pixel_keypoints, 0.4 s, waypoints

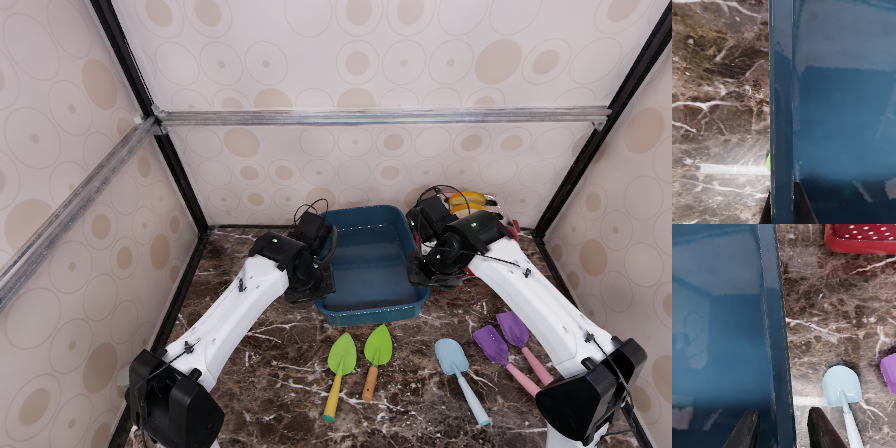R 190 123 729, -4 43 90, 100 8 1, 29. L -39 153 745, 19 43 88, 97 -23 -9, 3. Camera 847, -2 -70 -72

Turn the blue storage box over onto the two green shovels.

R612552460579574470605577470 L469569479489587486483589486
